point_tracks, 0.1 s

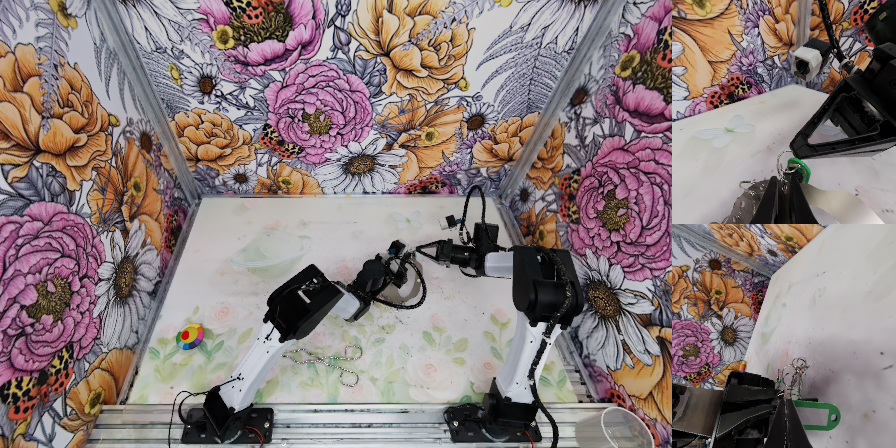R 251 76 978, -91 -11 39, 34 32 89, 1. L 208 93 975, 70 -50 51, 71 54 -46, 9. Camera 886, 0 -65 -76
0: (463.6, 255.8, 0.931)
1: (420.2, 248.8, 0.968)
2: (421.0, 250.6, 0.987)
10: (380.4, 278.9, 0.914)
11: (410.1, 258.2, 0.968)
12: (402.2, 252.5, 0.982)

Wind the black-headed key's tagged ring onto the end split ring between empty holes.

0: (463.7, 254.1, 0.921)
1: (419.9, 250.6, 0.970)
2: (421.6, 251.3, 0.987)
10: (379.7, 278.9, 0.916)
11: (409.3, 258.2, 0.970)
12: (401.3, 252.6, 0.984)
